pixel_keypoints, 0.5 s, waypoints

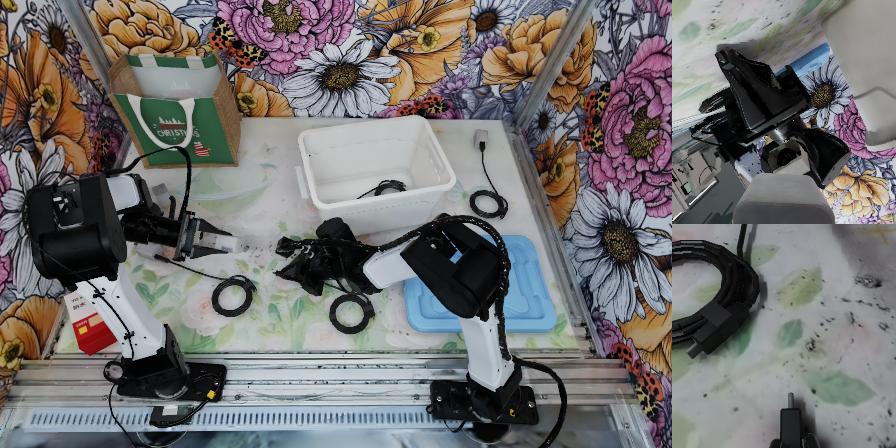R -114 114 919, -84 18 50, 16 -82 56, 8. L -236 40 842, 93 20 30, 20 -98 4, 34. Camera 844, 2 -55 -83

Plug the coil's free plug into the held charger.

R495556473448577471451566469 L329515490391526492389540493
